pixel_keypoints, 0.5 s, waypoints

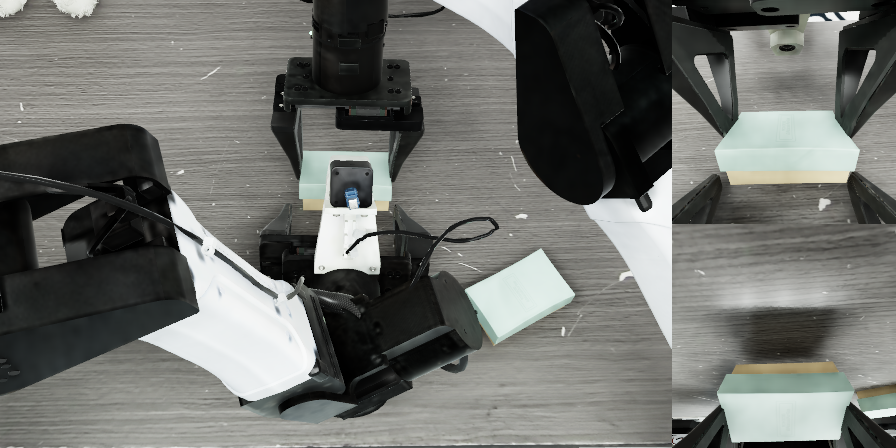R 9 -52 790, -1 76 65, 100 3 -1, 79. L 6 -4 790, -2 -65 76, 100 2 4, 90. Camera 733, 2 -46 -89

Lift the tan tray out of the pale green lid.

R514232499457410499564414499 L511633501574491501446484503
